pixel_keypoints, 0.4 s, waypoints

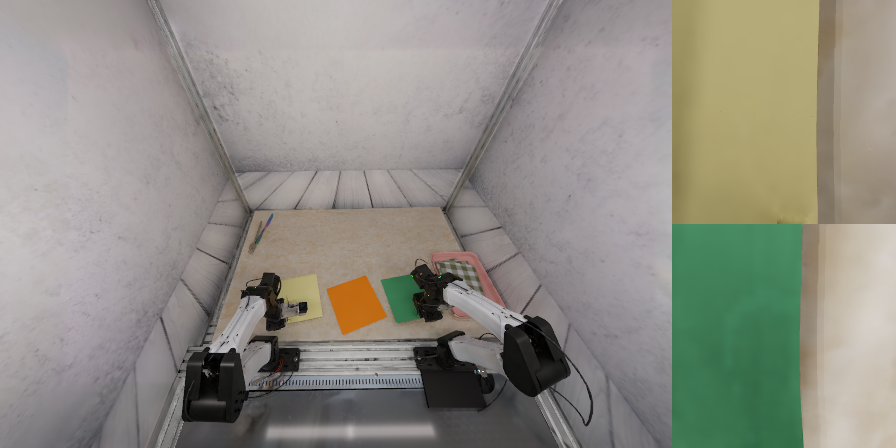R 330 351 817, 2 69 72, 19 71 -68, 8. L -200 373 811, 18 65 74, 19 72 -67, 8. Camera 880, -1 -67 -75

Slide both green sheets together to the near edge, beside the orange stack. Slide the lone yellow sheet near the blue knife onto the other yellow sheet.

R592618512582633509583639520 L437630507450648512449642503
